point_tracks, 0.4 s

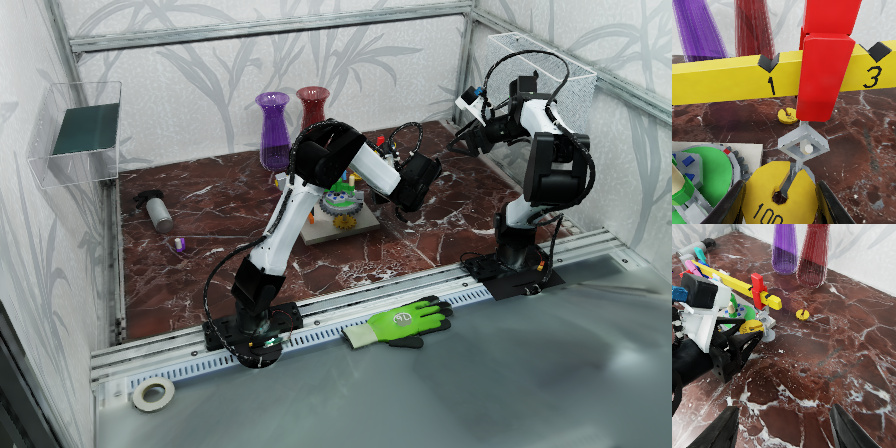R 294 -202 1344, -76 15 63, 48 -52 70, 60. L 112 -115 1432, -34 -31 89, 93 -24 27, 47. Camera 861, 0 -80 -60
0: (503.2, 128.6, 1.268)
1: (450.8, 148.1, 1.315)
2: (461.7, 134.5, 1.372)
10: (399.5, 191.7, 1.326)
11: (390.7, 177.2, 1.441)
12: (367.4, 182.6, 1.423)

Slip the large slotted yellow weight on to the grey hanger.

0: (503.2, 128.5, 1.268)
1: (450.8, 148.2, 1.315)
2: (461.7, 134.4, 1.372)
10: (399.2, 192.3, 1.326)
11: (383.0, 179.7, 1.436)
12: (375.3, 181.5, 1.430)
